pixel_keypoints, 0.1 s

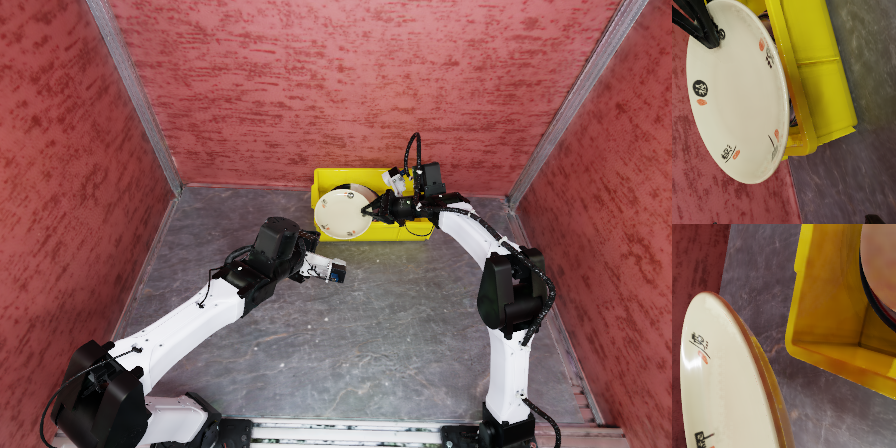R 82 -34 932, -83 7 55, 53 35 77, 7. L -51 49 805, 42 -21 88, -22 92 33, 54. Camera 883, 4 -63 -78

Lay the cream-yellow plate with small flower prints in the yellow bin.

R586446509544446527548451518 L429560493448564505456503500
